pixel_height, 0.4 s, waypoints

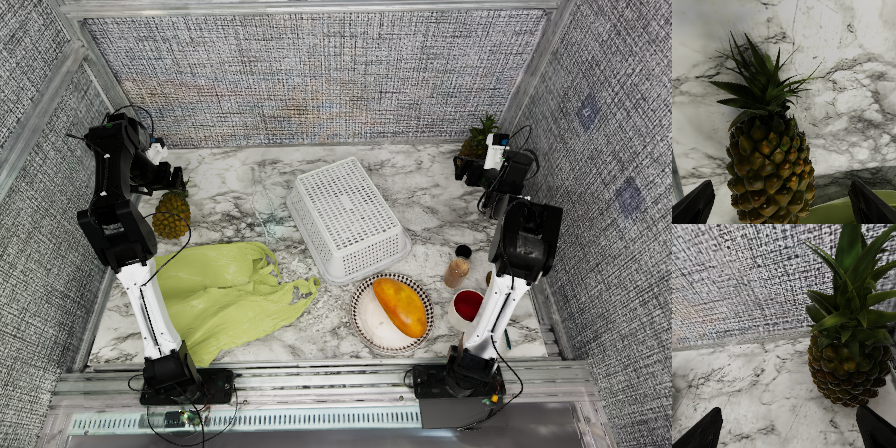R 369 826 748, -22 33 92, 95 27 13, 92. L -470 833 658, 11 98 18, 99 -12 1, 92. Camera 961, -1 84 55, 100 1 0

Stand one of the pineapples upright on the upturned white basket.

R485154141543524476501 L163193121497496505501
